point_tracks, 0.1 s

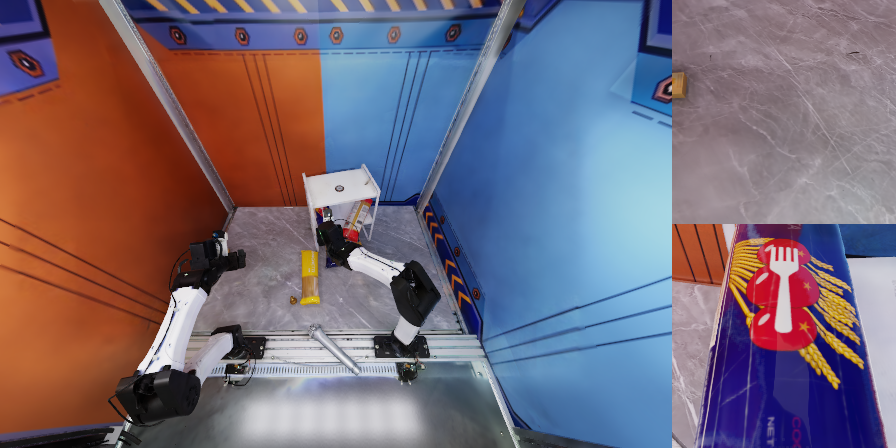R -41 16 861, -22 -41 88, 97 -17 17, 59. L -410 128 785, -10 -10 99, 99 -12 9, 87. Camera 890, -1 -65 -76
0: (332.2, 241.3, 0.755)
1: (317.6, 229.3, 0.854)
2: (335.5, 226.2, 0.868)
10: (217.4, 265.9, 0.666)
11: (246.2, 254.6, 0.790)
12: (218.1, 258.2, 0.780)

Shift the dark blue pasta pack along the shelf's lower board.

0: (332.3, 245.2, 0.785)
1: (323.2, 233.7, 0.891)
2: (331.6, 232.0, 0.896)
10: (217.3, 265.8, 0.666)
11: (246.2, 254.5, 0.790)
12: (218.0, 258.2, 0.780)
